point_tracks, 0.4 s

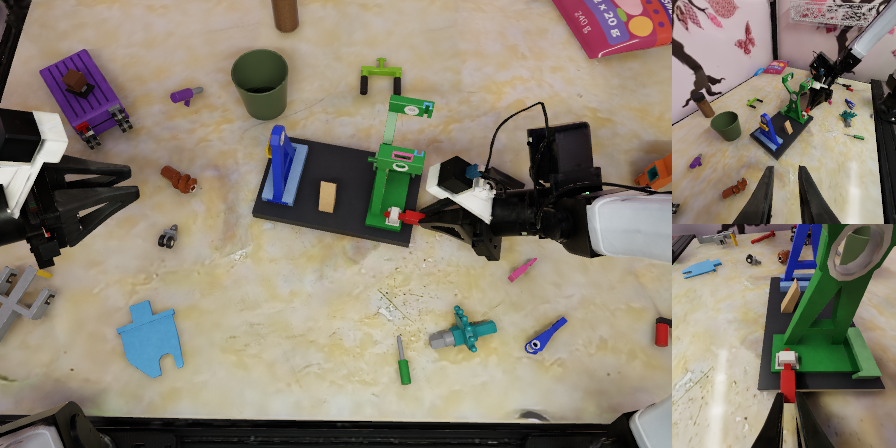R 126 -7 738, -83 5 55, 21 -89 40, 12. L -212 -38 541, 85 -28 45, 46 81 -36, 22. Camera 712, -1 -41 -91
0: (522.0, 212.9, 0.671)
1: (428.8, 229.5, 0.731)
2: (432.2, 208.1, 0.744)
10: (-21.0, 218.6, 0.488)
11: (125.6, 202.3, 0.533)
12: (112.1, 168.4, 0.549)

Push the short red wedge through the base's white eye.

0: (521.5, 212.8, 0.671)
1: (427.8, 233.0, 0.729)
2: (432.3, 204.5, 0.746)
10: (-20.8, 219.0, 0.488)
11: (125.7, 202.5, 0.533)
12: (112.2, 168.5, 0.549)
